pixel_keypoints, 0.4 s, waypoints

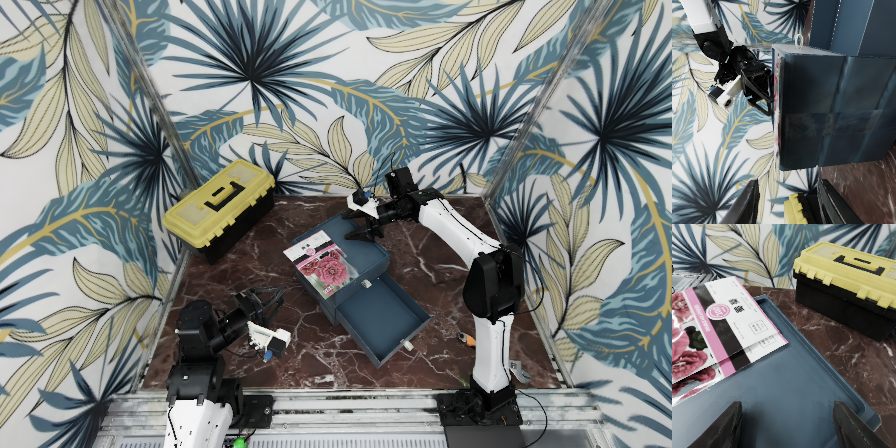R 33 7 841, -90 31 30, -8 -80 59, 68. L -133 167 703, 72 -42 56, -9 74 66, 40. Camera 894, 1 -63 -78

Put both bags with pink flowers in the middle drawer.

R552488512513530510510490519 L398644514445606503444589506
